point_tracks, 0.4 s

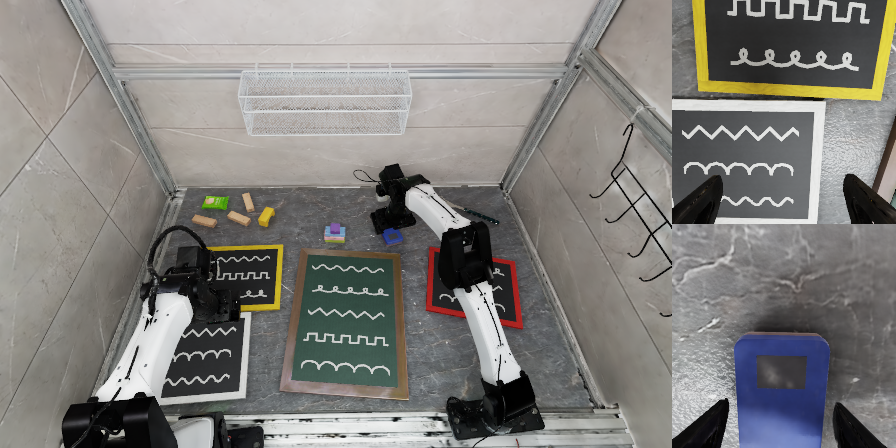R 165 13 1108, -8 43 90, 95 -25 20, 77. L -279 208 822, -4 40 92, 99 -7 7, 85. Camera 898, 1 -62 -78
0: (397.4, 210.3, 1.000)
1: (374.2, 231.8, 1.099)
2: (402.5, 224.2, 1.118)
10: (200.0, 303.3, 0.712)
11: (238.9, 311.2, 0.826)
12: (193.2, 315.3, 0.818)

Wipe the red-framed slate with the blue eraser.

0: (397.7, 210.0, 0.998)
1: (374.7, 231.2, 1.097)
2: (402.1, 223.8, 1.116)
10: (200.0, 303.3, 0.712)
11: (239.0, 311.1, 0.826)
12: (193.2, 315.2, 0.818)
